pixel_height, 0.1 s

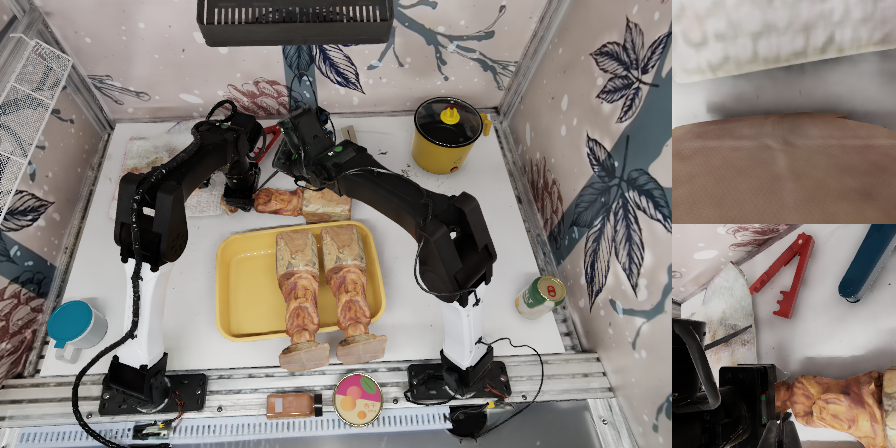R -101 697 565, -43 68 60, 81 58 -8, 1. L -215 852 568, 0 100 8, 9 -8 99, 53. Camera 883, 1 86 50, 100 -1 0

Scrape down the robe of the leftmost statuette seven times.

R291166164501500501499 L248198031500500500459
